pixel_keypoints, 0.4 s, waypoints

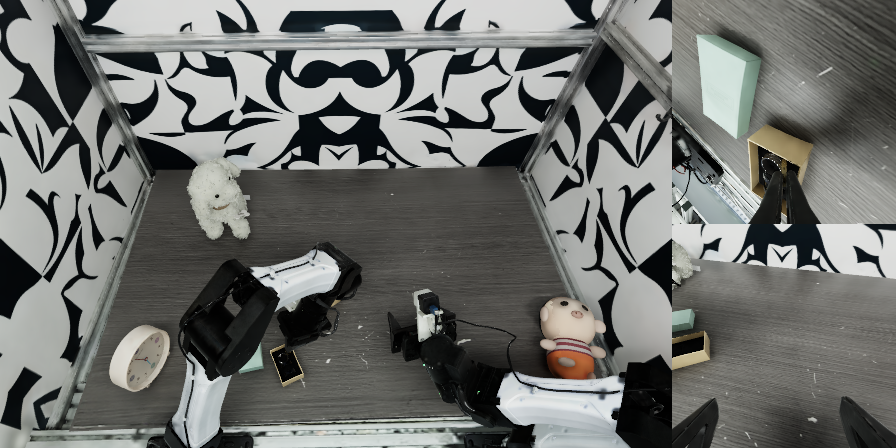R 160 188 837, -24 -51 83, 97 -20 16, 90. L -97 260 849, -41 75 52, 74 -5 67, 2. Camera 876, 1 -60 -80

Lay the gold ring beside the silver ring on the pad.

R601699500550642499600623500 L468618508456676500452681503
